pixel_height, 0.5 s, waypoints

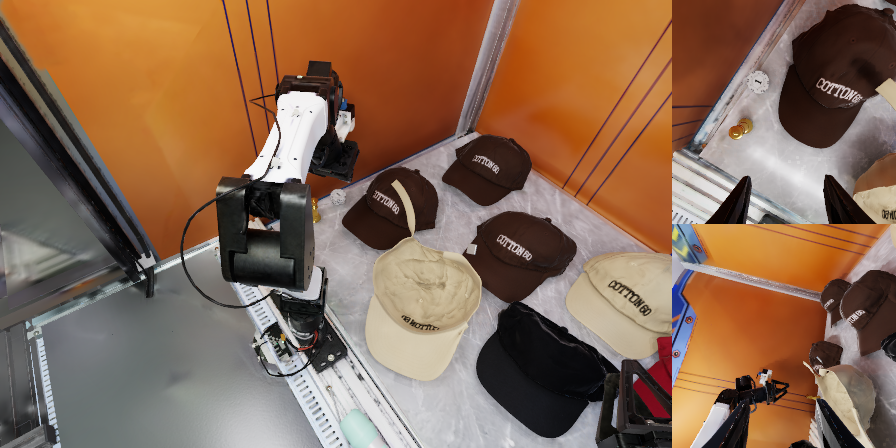R 329 435 134, 11 -5 99, 24 97 2, 45. L 0 512 564, 21 92 33, 92 -7 -39, 53. Camera 700, 0 77 64, 100 0 0

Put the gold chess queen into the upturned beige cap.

R625380265500500500501 L313177145510503504501
